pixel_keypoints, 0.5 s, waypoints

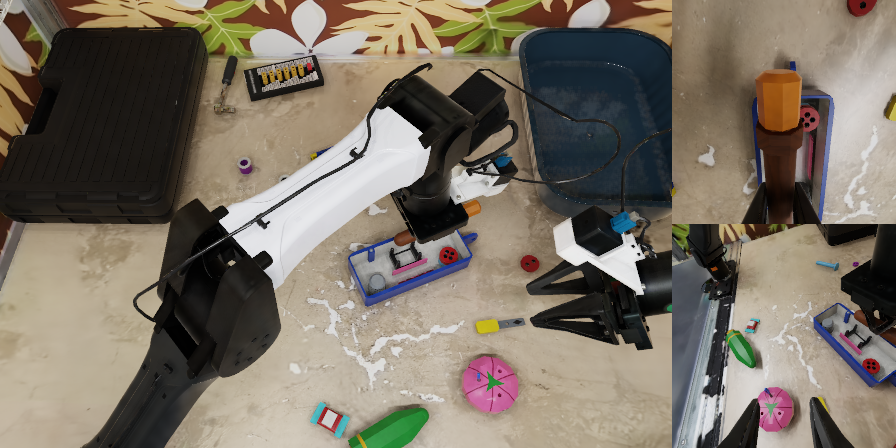R 220 85 542, -82 27 51, 16 -75 64, 36. L 121 2 690, 16 42 89, 36 82 -45, 18. Camera 703, -4 -47 -88

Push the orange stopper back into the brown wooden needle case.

R835585500708658497703584502 L584458525577535524569513515
